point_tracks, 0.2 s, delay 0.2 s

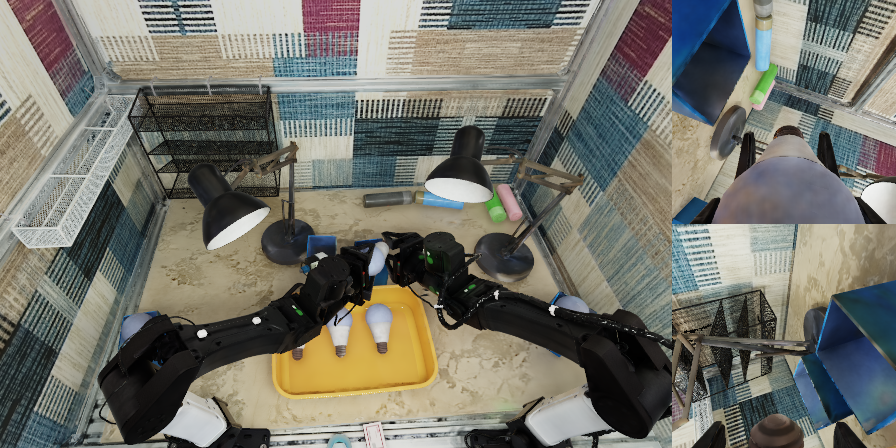R 117 51 871, -52 -36 77, 8 88 46, 56. L 72 79 826, 57 -42 71, -7 -88 -47, 64. Camera 886, 0 -65 -76
0: (424.9, 270.7, 0.778)
1: (387.4, 232.1, 0.853)
2: (387.9, 260.7, 0.888)
10: (338.2, 291.0, 0.741)
11: (369.2, 243.9, 0.806)
12: (370.1, 276.8, 0.845)

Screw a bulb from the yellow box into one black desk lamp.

0: (447.9, 275.3, 0.732)
1: (406.0, 235.0, 0.809)
2: (407.3, 265.0, 0.845)
10: (338.2, 291.0, 0.740)
11: (369.2, 245.1, 0.807)
12: (370.1, 275.7, 0.844)
